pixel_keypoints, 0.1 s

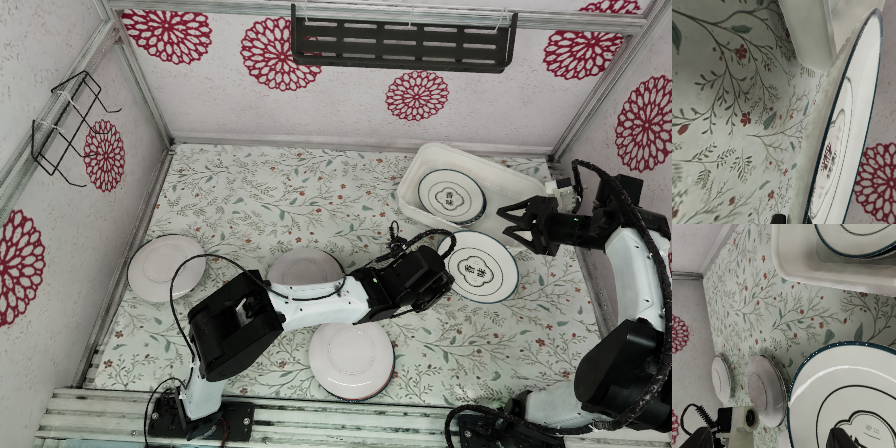R 344 -5 816, -67 -13 73, 50 64 57, 51. L 231 116 849, 73 -3 68, 49 -68 -55, 5. Camera 900, 2 -56 -83

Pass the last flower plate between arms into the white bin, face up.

R737509500667478498676515502 L555581509591557514587566510
